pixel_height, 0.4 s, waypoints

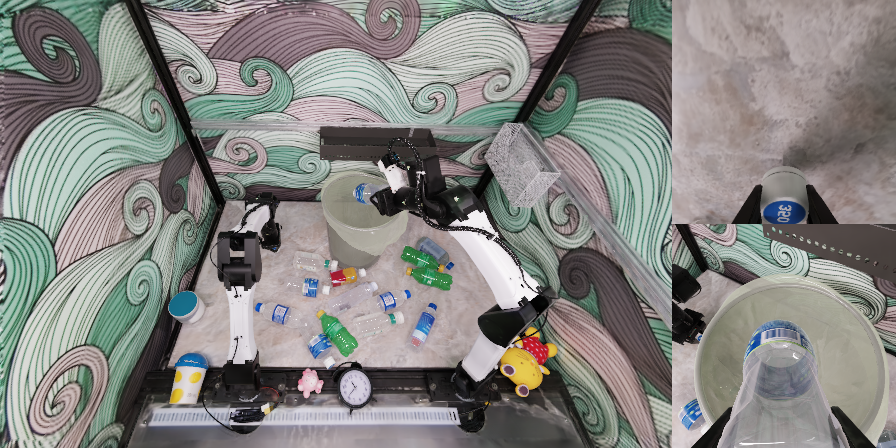R 141 533 552, -42 59 69, 85 0 52, 59. L -218 877 613, 3 100 6, -15 -5 99, 29. Camera 913, 2 77 64, 100 -2 0

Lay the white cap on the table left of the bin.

R381195381500501501459 L274252024491498503471
